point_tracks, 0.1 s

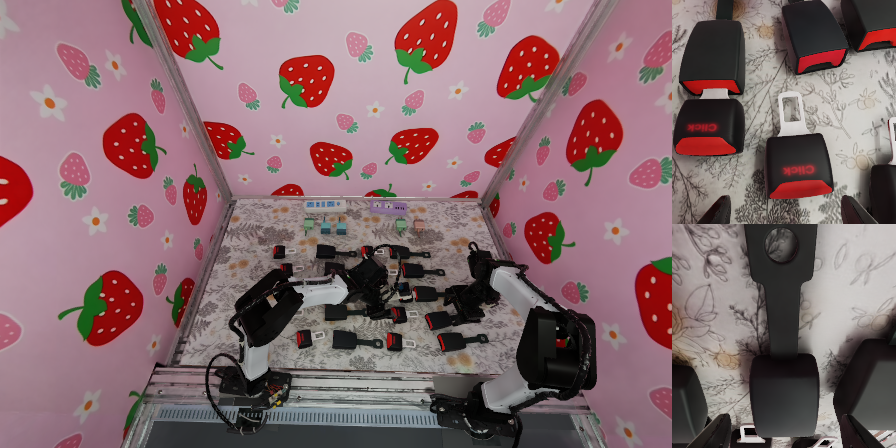R 364 281 854, -26 67 70, 18 74 -64, 64. L 177 263 870, 70 48 53, -3 77 -64, 64. Camera 903, -1 -63 -78
0: (475.4, 294.8, 0.770)
1: (446.0, 301.0, 0.881)
2: (458.1, 326.5, 0.827)
10: (367.4, 293.6, 0.806)
11: (392.7, 319.3, 0.843)
12: (390.1, 294.0, 0.897)

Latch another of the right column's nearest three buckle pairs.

0: (475.1, 296.0, 0.766)
1: (444.6, 301.7, 0.876)
2: (456.9, 327.3, 0.823)
10: (370.7, 294.9, 0.805)
11: (396.0, 320.9, 0.841)
12: (393.8, 295.2, 0.894)
